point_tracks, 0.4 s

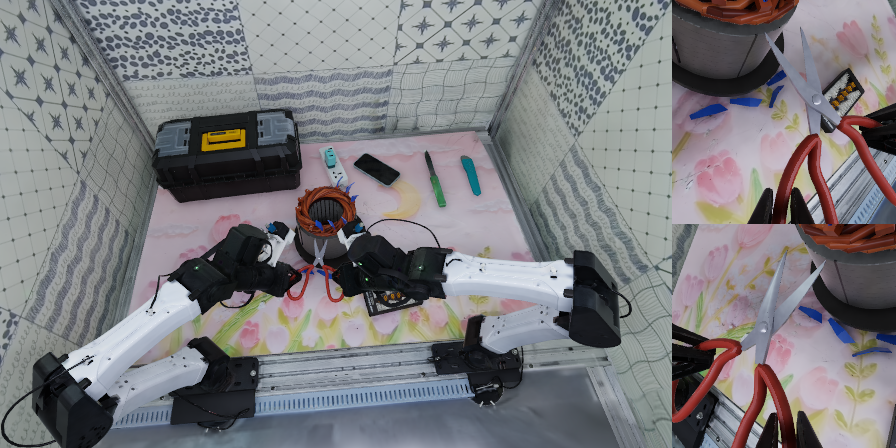R 6 116 832, -61 11 79, 78 -13 61, 9. L -93 118 837, 61 12 79, 77 14 -62, 10. Camera 930, -2 -54 -84
0: (375.7, 276.2, 0.737)
1: (333.6, 277.5, 0.823)
2: (343.7, 274.7, 0.841)
10: (253.1, 276.2, 0.742)
11: (299.6, 278.2, 0.827)
12: (290.1, 275.1, 0.846)

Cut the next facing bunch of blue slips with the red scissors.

0: (375.3, 275.5, 0.734)
1: (334.3, 275.8, 0.822)
2: (341.2, 274.0, 0.835)
10: (252.7, 275.5, 0.741)
11: (297.9, 276.0, 0.829)
12: (291.6, 274.1, 0.841)
